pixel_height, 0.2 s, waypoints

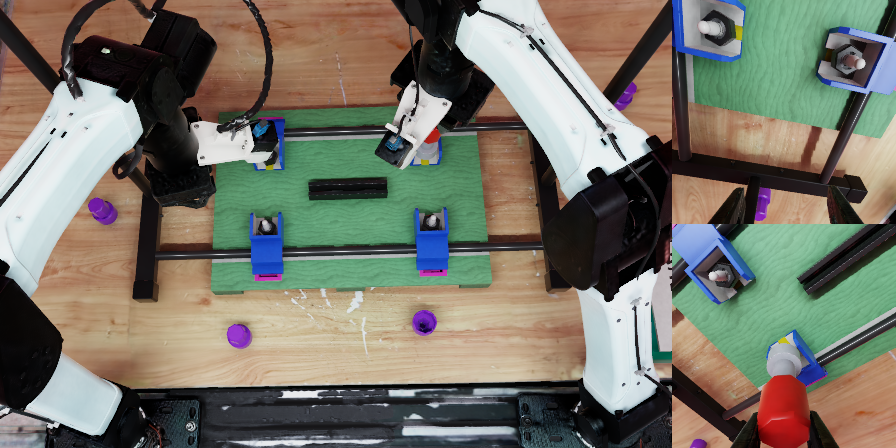R 100 692 370, 0 100 -3, -82 1 58, 30. L -201 713 299, 0 100 0, 24 0 -97, 49. Camera 846, -3 95 32, 100 3 0

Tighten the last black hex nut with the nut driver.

R435113156504497500488 L194181133500500500501
